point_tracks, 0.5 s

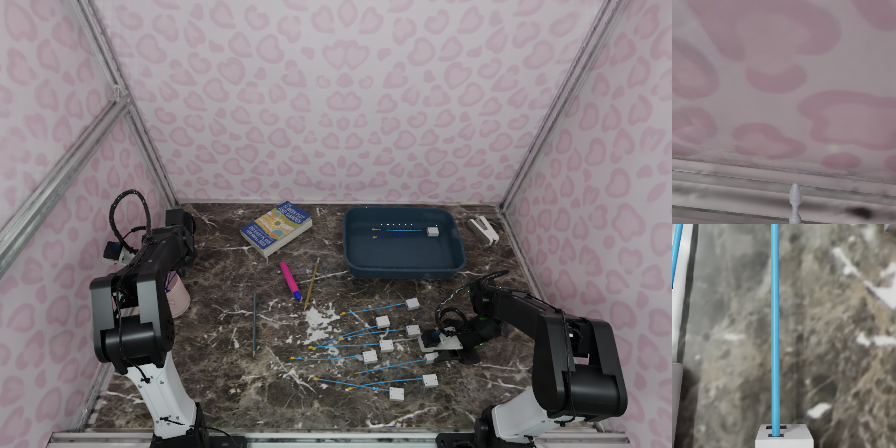R 249 324 874, -54 63 56, -18 -73 65, 15. L -500 135 875, -84 39 39, -9 -79 61, 1. Camera 890, 3 -66 -75
0: (473.4, 333.0, 0.808)
1: (439.4, 362.4, 0.863)
2: (434.0, 348.4, 0.886)
10: (165.5, 261.7, 0.829)
11: (135.0, 274.8, 0.881)
12: (132.8, 282.3, 0.869)

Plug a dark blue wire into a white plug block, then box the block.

0: (471.6, 317.3, 0.777)
1: (434.7, 346.3, 0.835)
2: (432.0, 338.5, 0.849)
10: (146.2, 241.1, 0.759)
11: (115.4, 255.1, 0.815)
12: (112.1, 262.4, 0.802)
